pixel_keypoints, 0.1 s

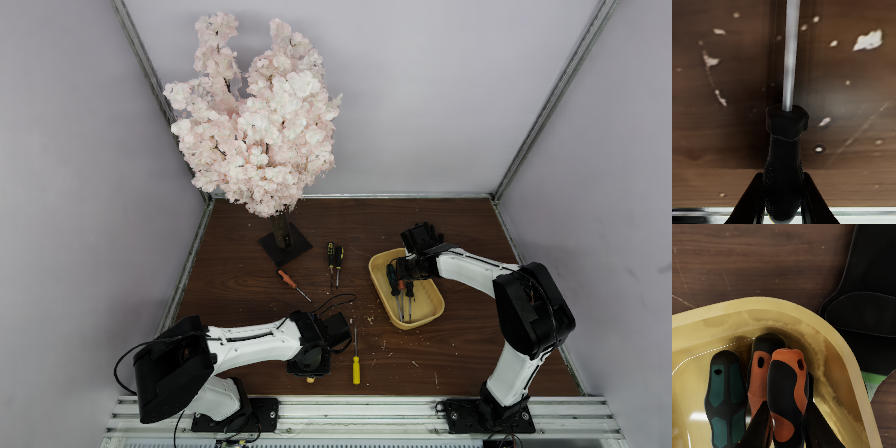R 230 150 963, -2 27 96, 100 -4 3, 21. L -65 380 795, 0 65 76, 100 1 0, 25. Camera 881, 0 -64 -77

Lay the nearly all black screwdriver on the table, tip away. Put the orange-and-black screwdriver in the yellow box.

R583562497568570498576569497 L472694500482716500469715500
